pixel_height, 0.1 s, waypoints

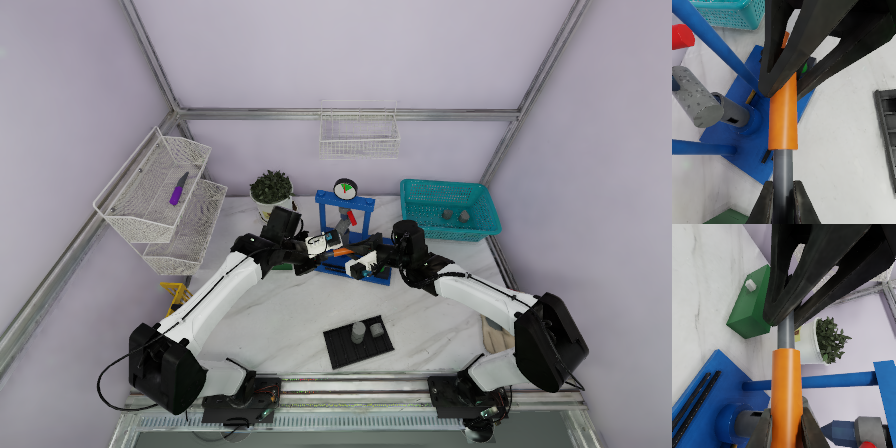R 42 651 436, -86 34 38, -12 -86 50, 18. L -34 649 415, 61 71 36, 25 25 -93, 12. Camera 869, 0 77 63, 100 0 0

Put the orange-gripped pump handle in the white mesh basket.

R350250218500501500538 L323256220501500501488
